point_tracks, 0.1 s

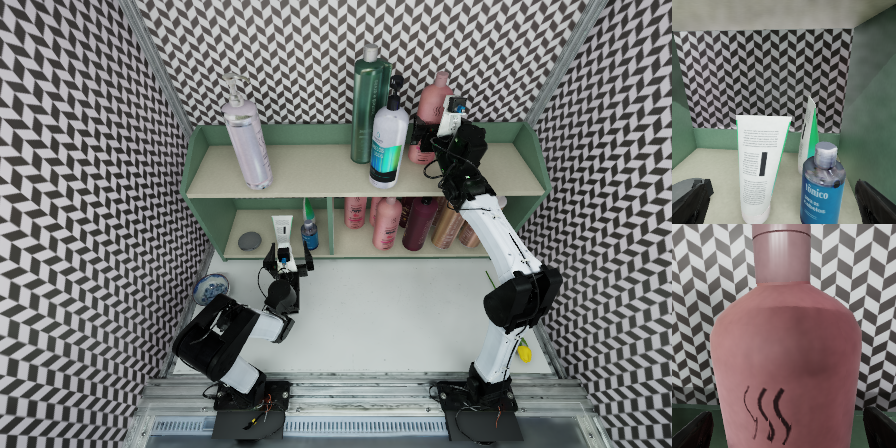R 262 -280 735, -8 -86 51, 100 -7 4, 93. L -141 68 838, -9 -85 53, 100 -8 4, 94. Camera 899, -1 -63 -78
0: (447.1, 151.4, 0.674)
1: (413.4, 120.0, 0.733)
2: (455.0, 117.9, 0.738)
10: (289.4, 284.5, 0.774)
11: (308.2, 244.9, 0.840)
12: (270.6, 248.1, 0.835)

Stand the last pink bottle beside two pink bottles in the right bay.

0: (444.2, 150.5, 0.687)
1: (410.8, 120.5, 0.748)
2: (452.1, 118.3, 0.753)
10: (289.5, 284.5, 0.774)
11: (308.3, 245.0, 0.840)
12: (270.6, 248.1, 0.836)
